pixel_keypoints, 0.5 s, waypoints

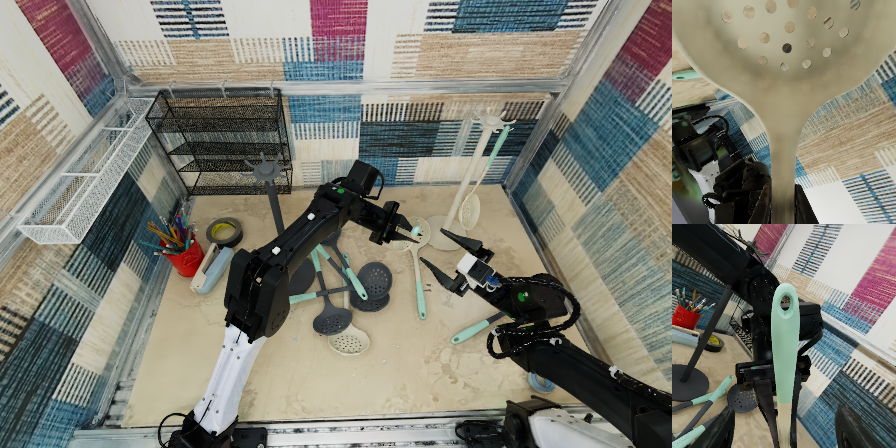R 201 48 620, -78 -58 23, 59 -81 -4, 64. L 181 29 723, 90 40 17, 41 -91 3, 14. Camera 795, -1 -63 -78

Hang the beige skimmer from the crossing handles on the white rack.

R654593499587563499614510498 L533486500580512493577523493
